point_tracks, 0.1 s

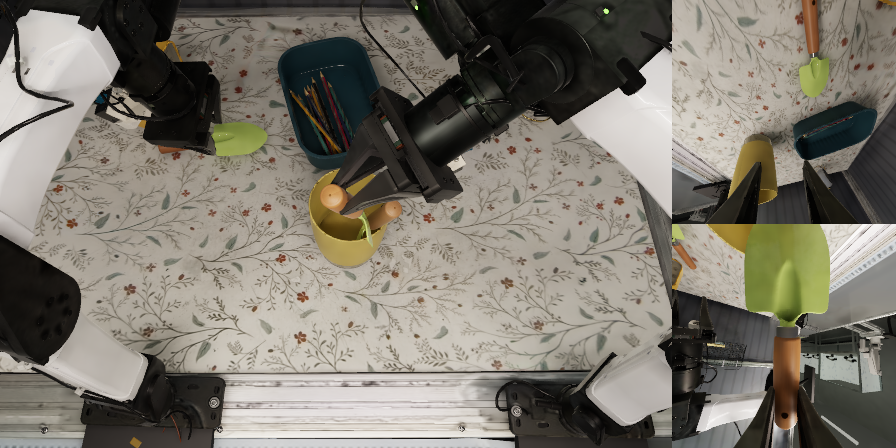R 11 -28 436, -73 50 47, 44 87 -24, 23. L -171 -123 623, 22 25 94, 12 -97 23, 44. Camera 726, -1 -37 -93
0: (454.7, 118.0, 0.380)
1: (338.1, 175.9, 0.442)
2: (358.0, 213.9, 0.431)
10: (159.6, 85.9, 0.509)
11: (215.0, 112.1, 0.630)
12: (206.3, 155.1, 0.615)

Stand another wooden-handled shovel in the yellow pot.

0: (453.7, 93.7, 0.379)
1: (332.7, 158.1, 0.428)
2: (348.1, 187.4, 0.420)
10: (159.6, 85.9, 0.509)
11: (215.1, 112.0, 0.630)
12: (206.3, 155.2, 0.615)
